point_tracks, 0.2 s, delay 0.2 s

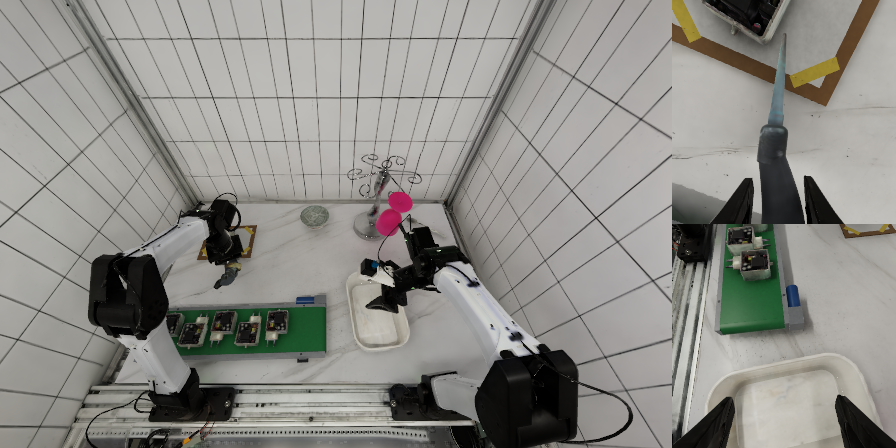R 94 181 661, -70 42 57, 9 -75 66, 77. L -354 119 832, -10 52 85, 90 -31 29, 34. Camera 800, 0 -65 -76
0: (409.7, 278.1, 0.592)
1: (370.9, 308.8, 0.629)
2: (370.6, 275.1, 0.693)
10: (221.0, 242.9, 0.731)
11: (239.8, 256.3, 0.840)
12: (223.4, 262.0, 0.824)

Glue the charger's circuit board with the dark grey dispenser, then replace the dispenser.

0: (409.6, 278.0, 0.592)
1: (370.9, 308.8, 0.629)
2: (370.6, 275.1, 0.693)
10: (241.5, 243.7, 0.725)
11: (254.4, 252.8, 0.840)
12: (242.9, 257.4, 0.828)
